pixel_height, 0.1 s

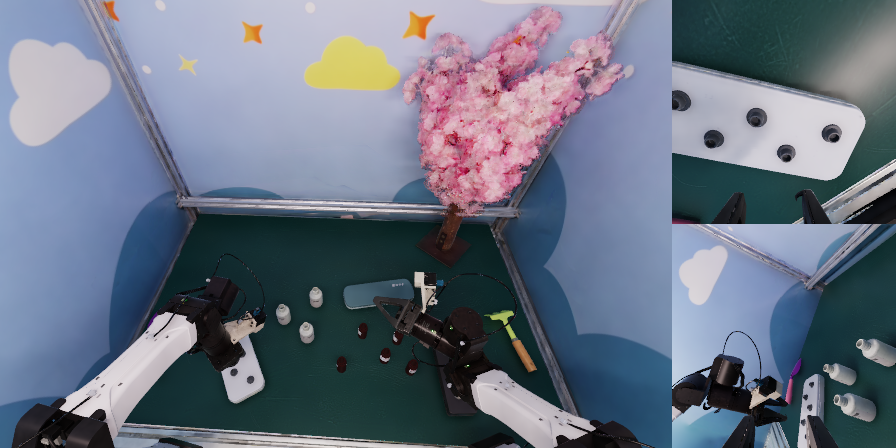R 99 634 348, -83 2 56, 26 90 34, 32. L -256 759 275, 2 100 6, 68 3 -73, 37. Camera 860, 0 73 68, 100 0 0

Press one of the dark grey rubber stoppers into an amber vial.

R373315251493475515499 L229369074492505503499
